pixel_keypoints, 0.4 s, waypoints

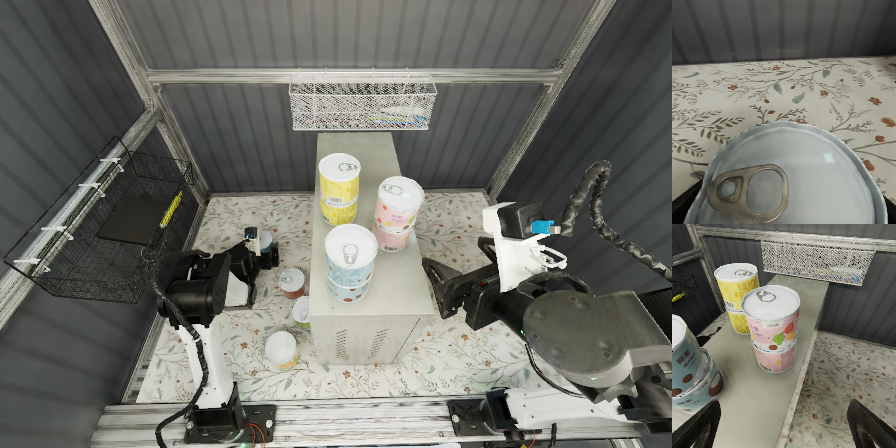R 170 43 386, -35 -47 81, 93 -28 24, 90. L -249 69 936, 7 -54 84, 100 6 -5, 91. Camera 794, -1 -63 -77

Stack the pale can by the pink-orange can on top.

R690617586594535590665516551 L416566500444532500410529500
